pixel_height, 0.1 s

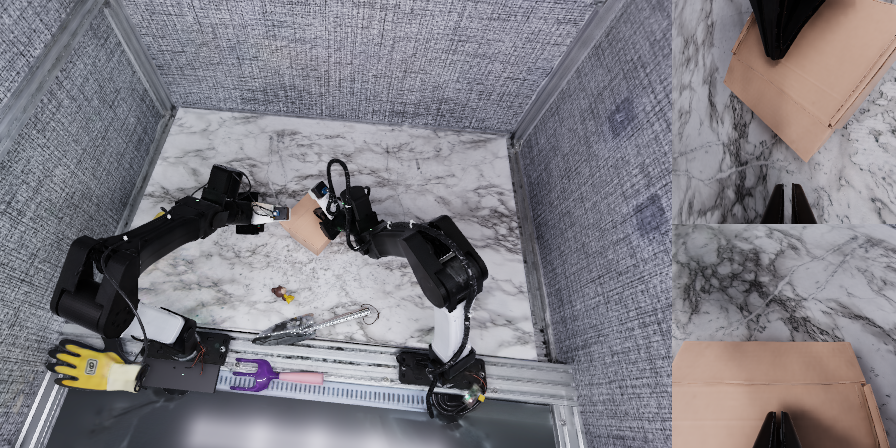R -36 862 483, -66 53 53, 63 1 78, 4. L -158 824 453, 52 76 38, -1 45 -89, 6. Camera 915, 1 89 46, 100 -2 0

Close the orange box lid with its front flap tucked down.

R321220026491501493499 L274211094475489491499
